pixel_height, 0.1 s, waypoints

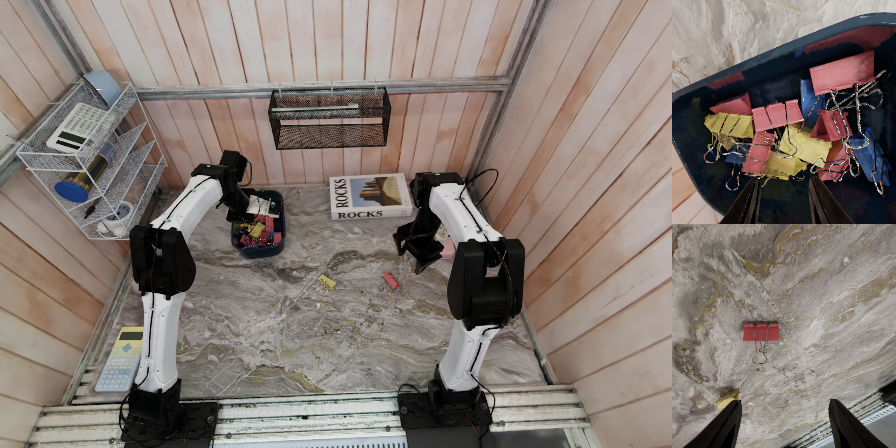R 180 720 467, -14 98 -11, 53 -2 -85, 62. L -265 758 656, 17 94 29, -14 31 -94, 33. Camera 857, -1 77 64, 100 2 0

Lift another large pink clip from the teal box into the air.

R411261136500500500501 L254217099500499500501
